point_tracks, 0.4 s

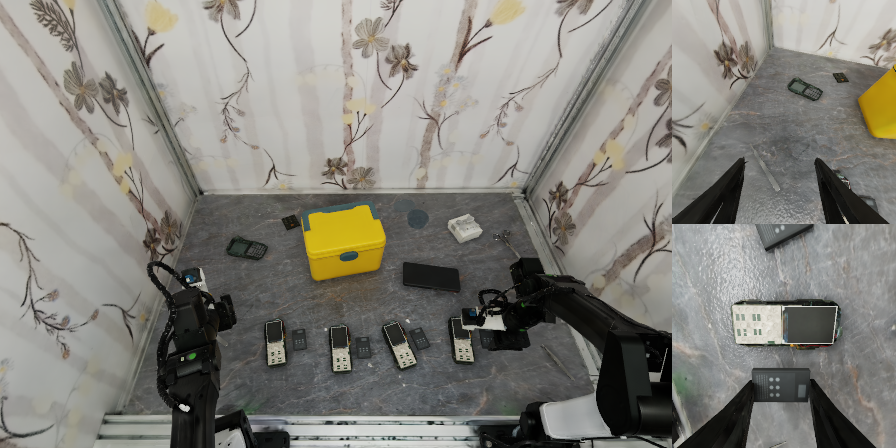R 381 276 866, -22 61 76, 9 -76 64, 54. L -291 181 814, -21 -23 95, 96 -22 16, 70. Camera 904, -2 -63 -78
0: (521.2, 316.2, 0.775)
1: (494.0, 351.4, 0.842)
2: (488.1, 322.3, 0.890)
10: (202.2, 329.3, 0.700)
11: (229.6, 297.4, 0.821)
12: (189.9, 307.5, 0.807)

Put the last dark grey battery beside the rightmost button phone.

0: (518.5, 319.4, 0.792)
1: (491.8, 352.4, 0.862)
2: (486.5, 325.0, 0.906)
10: (202.3, 329.4, 0.700)
11: (229.7, 297.5, 0.821)
12: (189.9, 307.6, 0.807)
